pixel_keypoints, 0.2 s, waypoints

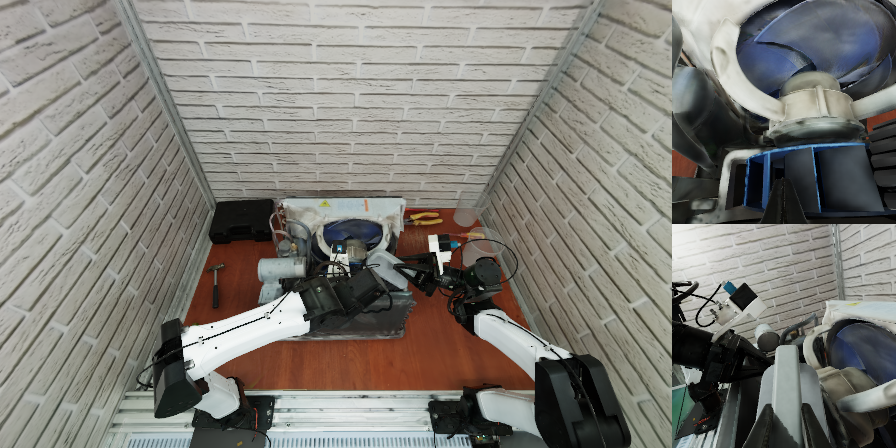R 158 100 679, -96 -26 7, 21 -56 80, 16. L 5 132 701, -1 -22 98, 100 1 1, 0. Camera 861, 2 -66 -75

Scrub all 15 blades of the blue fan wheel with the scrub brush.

R607581507560564516560557496 L503614509506582509498582509
